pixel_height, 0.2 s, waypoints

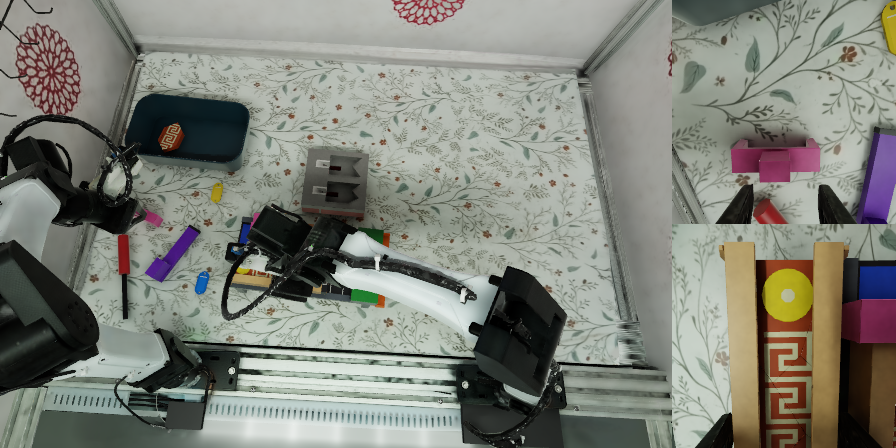R -82 717 159, -34 94 5, 12 0 99, 67. L -397 728 283, 14 95 28, 92 -1 -40, 41. Camera 800, 2 94 34, 100 -2 0

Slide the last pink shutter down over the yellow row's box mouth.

R285272083500500500499 L129205075504500501501
